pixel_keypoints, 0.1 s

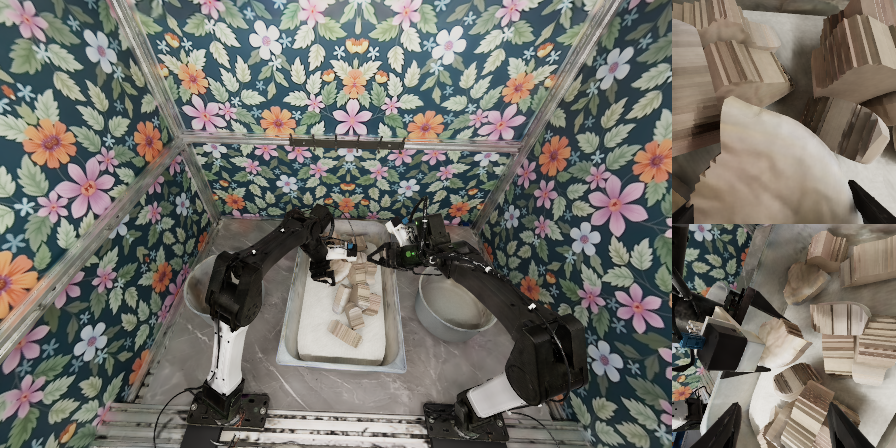R 121 104 777, -75 18 63, 66 24 72, 57. L -12 154 855, 42 68 60, -4 68 -74, 81. Camera 865, 1 -69 -72

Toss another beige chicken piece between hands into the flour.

R577549489529546482544558490 L475525458500576457501540449
